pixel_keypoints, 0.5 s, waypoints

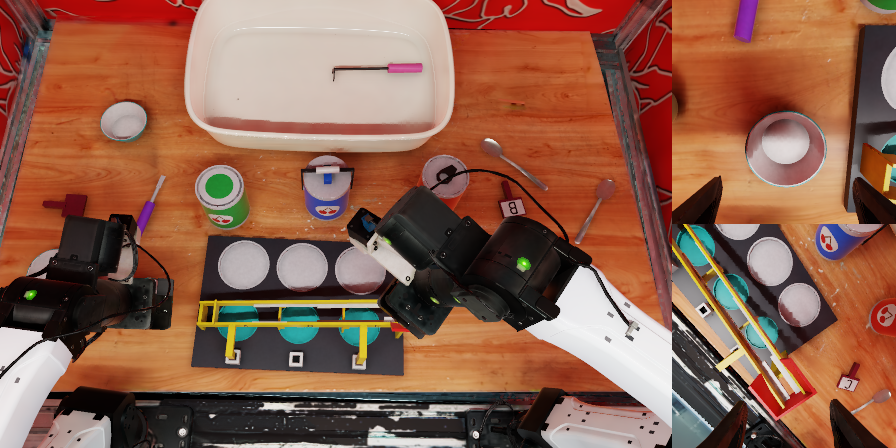R 90 80 680, -23 17 96, 61 -75 28, 58. L -293 112 784, -3 11 99, 100 4 3, 88. Camera 860, 3 -37 -93

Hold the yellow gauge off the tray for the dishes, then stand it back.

R545586569507661543517572554 L269619502339617501265613502
